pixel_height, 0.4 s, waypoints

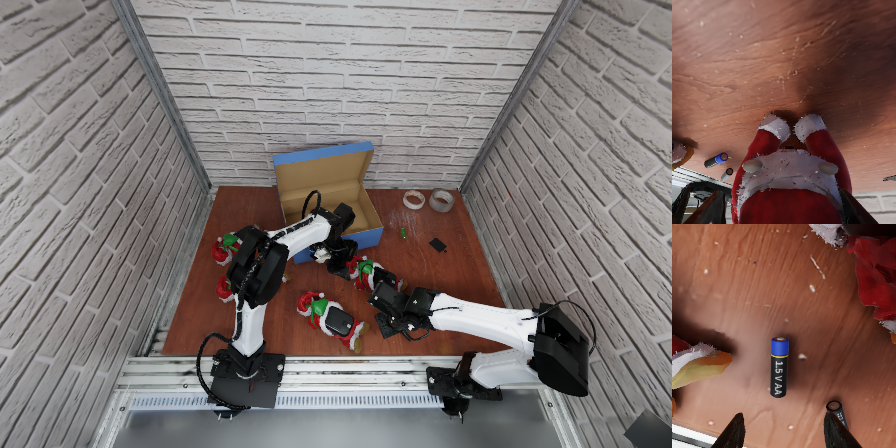R 192 827 261, -7 98 20, 92 -1 39, 50. L 81 794 426, 45 88 -16, 35 0 94, 68. Camera 886, 3 79 61, 100 -4 0

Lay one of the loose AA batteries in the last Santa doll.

R384318055510505505486 L351268092501500500485
